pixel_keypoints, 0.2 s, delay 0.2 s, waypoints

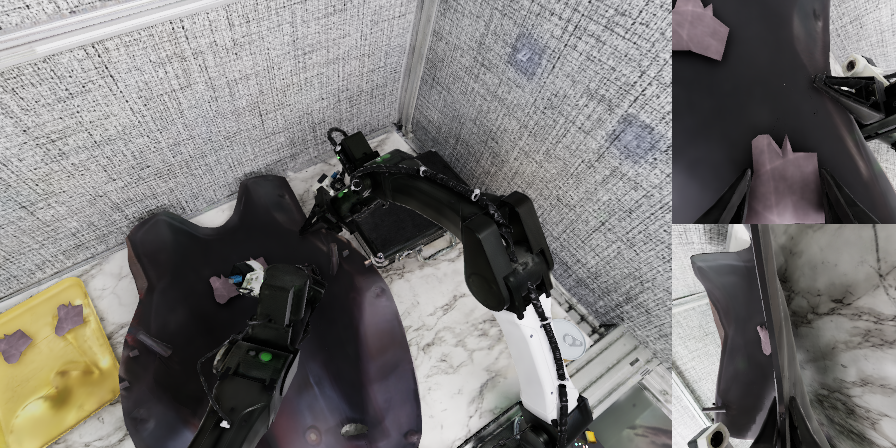R -62 16 747, -78 52 35, 61 50 62, 7. L -58 106 666, 13 -31 94, 45 -83 -33, 50. Camera 752, -1 -53 -85

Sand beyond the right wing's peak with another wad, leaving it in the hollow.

R516464499467508503473515497 L440664571458604573454624550
